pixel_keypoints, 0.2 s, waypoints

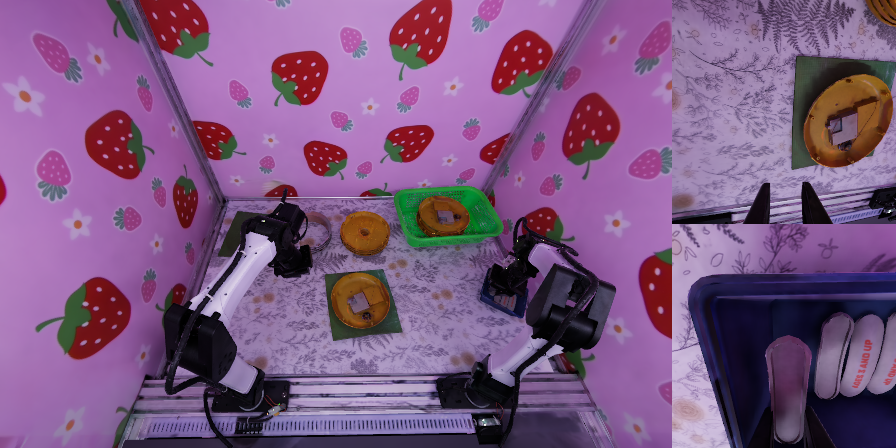R 514 218 888, -7 60 80, 84 47 -27, 19. L -95 140 785, 24 53 81, 96 -27 -11, 20. Camera 874, 0 -64 -77

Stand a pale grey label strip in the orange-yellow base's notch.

R679565458650583466658591470 L459540516477568513467574506
